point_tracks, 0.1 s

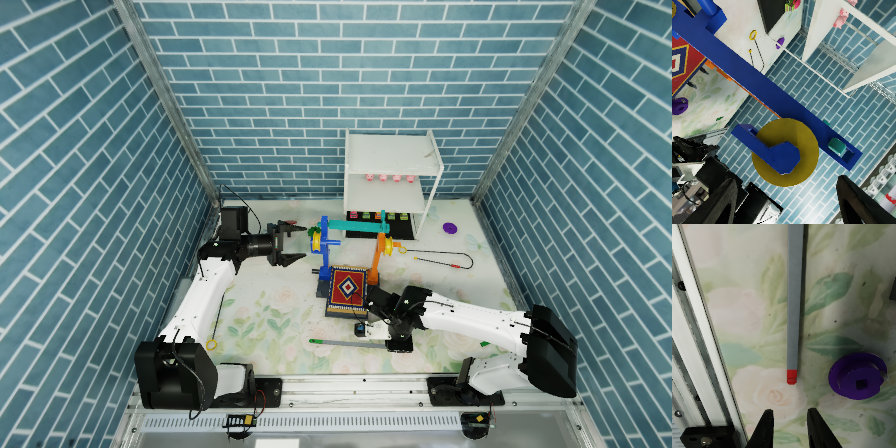R 163 335 788, -2 65 76, 5 -76 65, 25. L -92 49 750, 89 -4 44, 5 -98 -19, 70. Camera 892, 0 -63 -78
0: (401.1, 325.8, 0.697)
1: (393.6, 349.8, 0.773)
2: (392.3, 333.5, 0.803)
10: (256.9, 245.3, 0.697)
11: (302.5, 225.8, 0.742)
12: (301.6, 258.0, 0.759)

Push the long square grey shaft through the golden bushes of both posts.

0: (399.7, 327.3, 0.702)
1: (392.8, 349.9, 0.780)
2: (392.0, 333.7, 0.809)
10: (256.9, 245.2, 0.697)
11: (302.5, 225.8, 0.742)
12: (301.5, 258.0, 0.759)
